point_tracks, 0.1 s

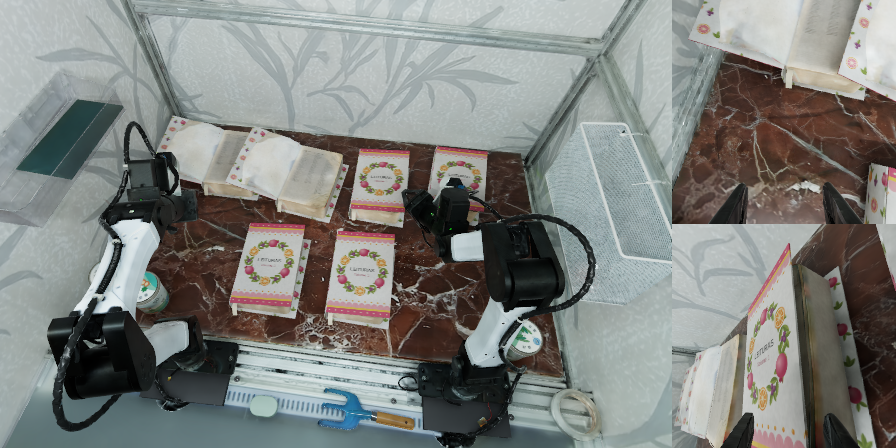R 199 -67 1026, -38 -49 79, 56 55 61, 44. L -358 -47 890, -10 -14 98, 99 -9 9, 45. Camera 918, 2 -54 -84
0: (436.0, 220.3, 0.932)
1: (404.5, 191.8, 1.007)
2: (415.1, 205.9, 1.046)
10: (165.2, 209.5, 0.772)
11: (196.9, 202.8, 0.893)
12: (168.3, 205.3, 0.888)

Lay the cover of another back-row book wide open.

0: (433.4, 221.8, 0.933)
1: (401.3, 193.9, 1.008)
2: (412.2, 207.9, 1.047)
10: (165.3, 209.5, 0.772)
11: (196.8, 202.8, 0.893)
12: (168.5, 205.3, 0.888)
